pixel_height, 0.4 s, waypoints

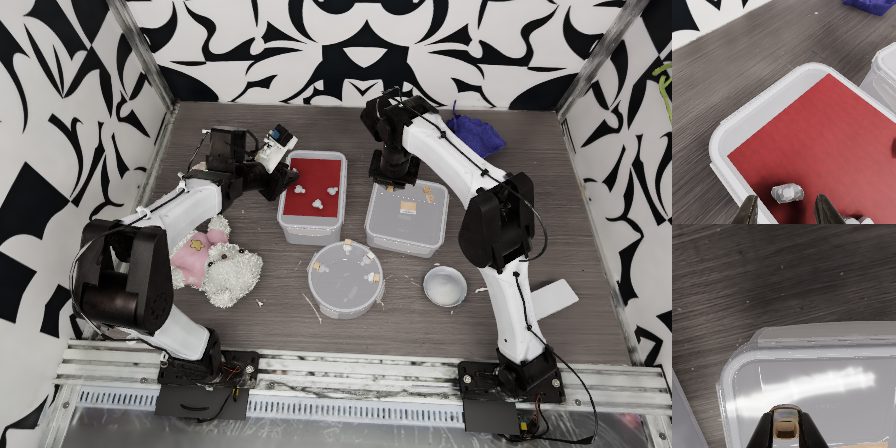R 120 748 502, 5 99 11, 97 -2 -26, 13. L -114 711 514, 58 62 54, 69 -1 -73, 33. Camera 843, -1 88 47, 100 1 0

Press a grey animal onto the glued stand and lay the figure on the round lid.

R420216129514523511487 L294171125499500502501
